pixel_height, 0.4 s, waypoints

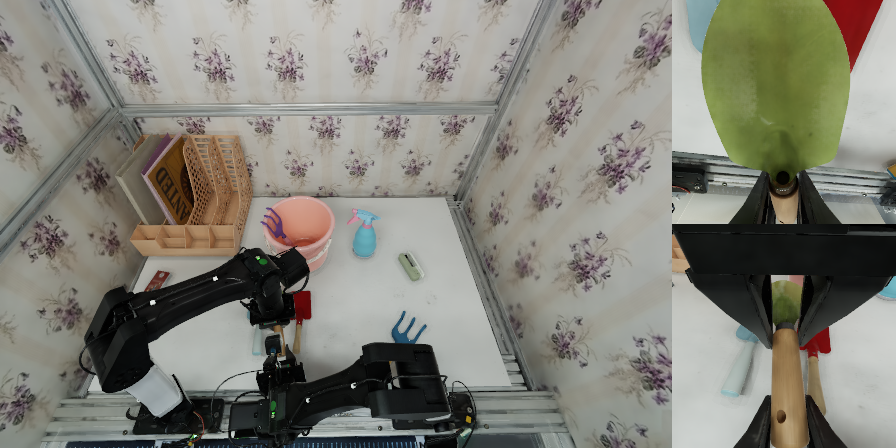R -129 775 249, -17 44 88, 98 -3 20, 23. L -144 755 306, 2 100 -7, 98 -1 19, 22. Camera 875, 0 76 65, 100 -1 0

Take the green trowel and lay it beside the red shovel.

R281351102501501502477 L278325119500501499530
